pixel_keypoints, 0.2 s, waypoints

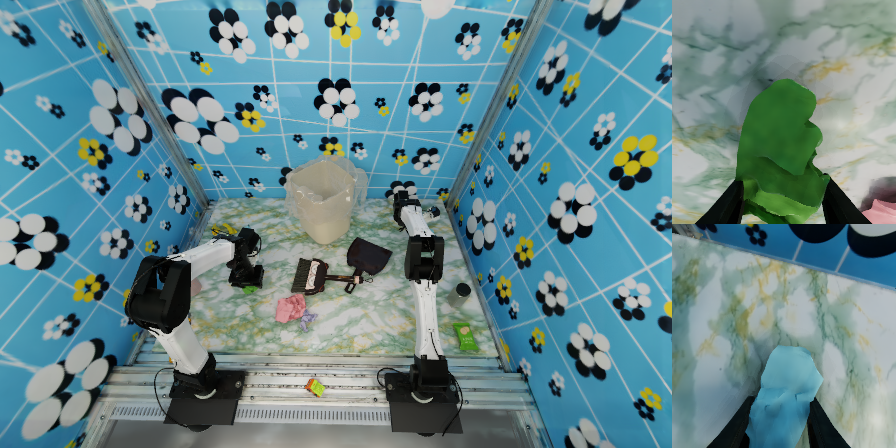R 360 39 1072, 64 38 67, 26 72 -65, 40. L -300 221 914, 1 66 75, 100 0 -1, 57. Camera 874, -1 -65 -76

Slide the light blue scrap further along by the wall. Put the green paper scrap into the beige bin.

R572497499582507495588520503 L408565500427592500407592500
